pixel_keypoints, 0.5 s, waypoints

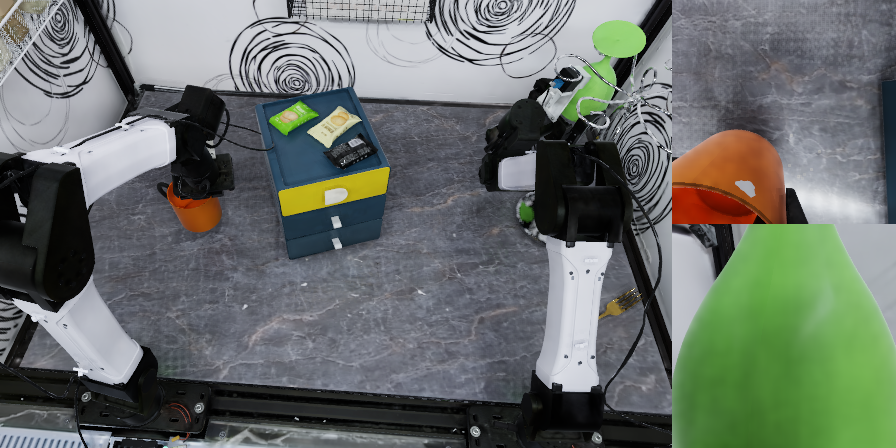R 464 -232 823, 90 -44 8, 43 80 -42, 81. L -233 -63 836, -4 26 97, 99 -14 8, 8. Camera 763, 0 -55 -84

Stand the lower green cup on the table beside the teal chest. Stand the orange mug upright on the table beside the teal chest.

R687372462731304453761361464 L373421542393451537382452537
